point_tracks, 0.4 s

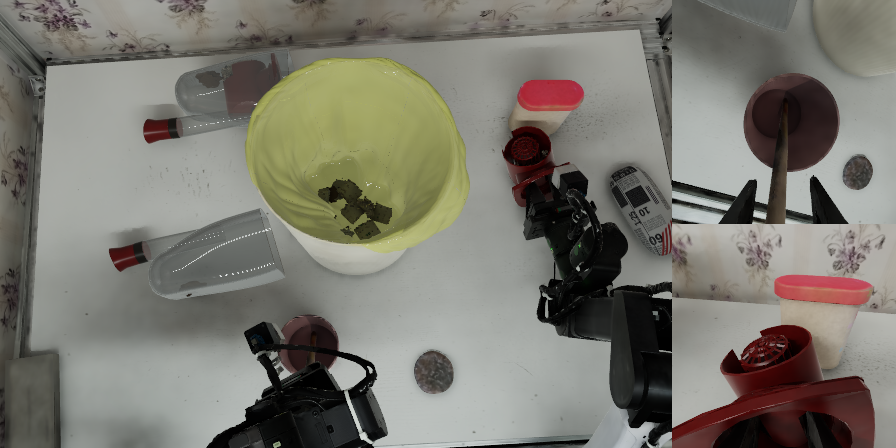R 331 -75 994, -20 -86 46, 97 -23 1, 33. L -41 210 841, 3 -17 98, 87 -49 -11, 35. Camera 1013, -3 -26 -97
0: (568.3, 242.7, 0.939)
1: (524.4, 181.5, 0.994)
2: (556.0, 174.1, 0.995)
10: (298.8, 420.4, 0.722)
11: (323.6, 368.2, 0.838)
12: (289.0, 386.8, 0.844)

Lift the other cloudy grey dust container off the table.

0: (568.0, 243.3, 0.940)
1: (524.0, 182.3, 0.996)
2: (555.7, 175.0, 0.996)
10: (298.9, 420.2, 0.721)
11: (324.4, 367.4, 0.836)
12: (289.4, 386.2, 0.842)
